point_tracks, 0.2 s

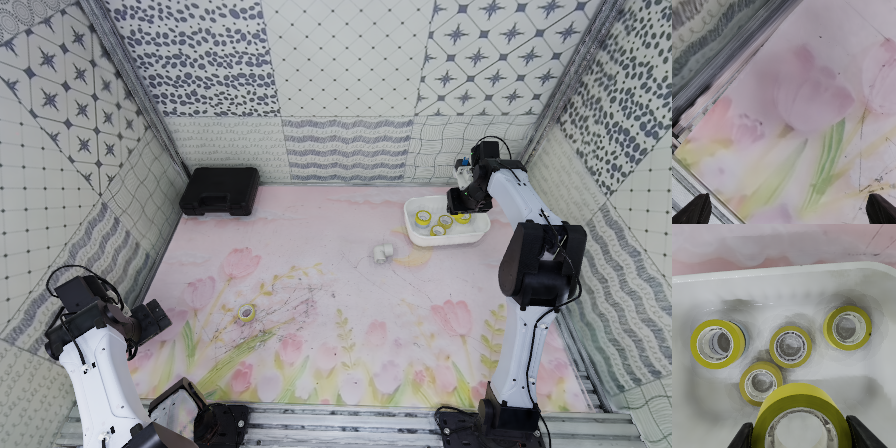R 350 -44 905, 0 26 96, 100 -7 2, 47. L -427 239 689, -25 34 91, 75 -53 40, 93. Camera 805, -3 -63 -77
0: (476.8, 193.7, 0.789)
1: (447.0, 209.4, 0.904)
2: (470.2, 207.8, 0.906)
10: (119.2, 332.4, 0.580)
11: (164.8, 317.4, 0.712)
12: (112.8, 352.0, 0.666)

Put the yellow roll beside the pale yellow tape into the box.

0: (475.1, 194.7, 0.798)
1: (449.1, 209.9, 0.914)
2: (465.6, 208.8, 0.915)
10: (119.2, 332.3, 0.580)
11: (164.8, 317.4, 0.712)
12: (112.8, 352.0, 0.666)
